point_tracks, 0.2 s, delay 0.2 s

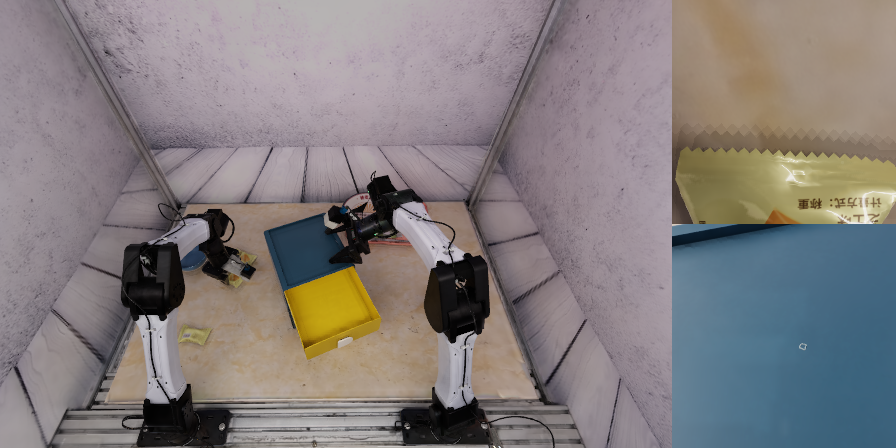R -10 55 825, -85 41 34, -13 -77 63, 86. L -341 169 1013, 9 68 73, -39 69 -61, 38. Camera 892, -1 -66 -75
0: (372.8, 226.3, 0.785)
1: (334.6, 262.1, 0.792)
2: (329.9, 229.2, 0.859)
10: (216.6, 253.5, 0.926)
11: (224.6, 283.8, 0.995)
12: (235.4, 269.4, 1.030)

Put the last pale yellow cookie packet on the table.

0: (373.0, 231.6, 0.803)
1: (337.0, 267.8, 0.811)
2: (333.0, 236.8, 0.883)
10: (216.4, 252.6, 0.930)
11: (224.3, 282.3, 1.001)
12: (234.3, 268.5, 1.035)
